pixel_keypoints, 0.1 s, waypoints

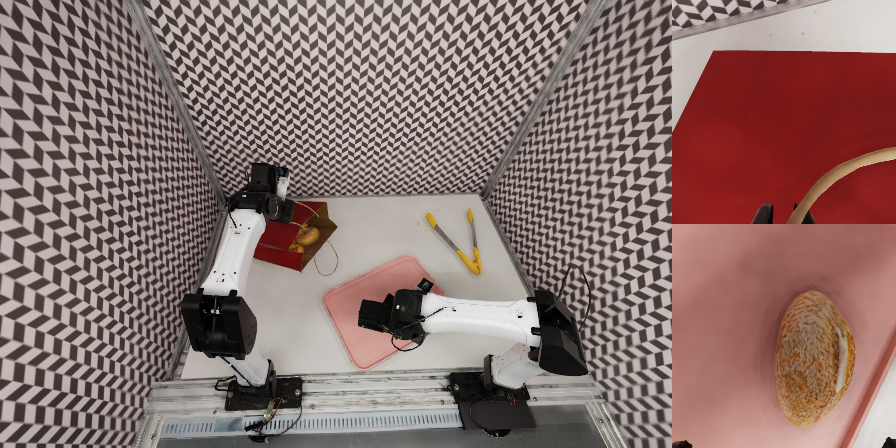R 191 255 769, 24 20 95, 81 50 -31, 85. L -160 -41 823, 7 -1 100, 98 20 -6, 8. Camera 881, 0 -62 -78

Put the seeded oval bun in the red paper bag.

R570648507558625504589654500 L435477500449481500443479500
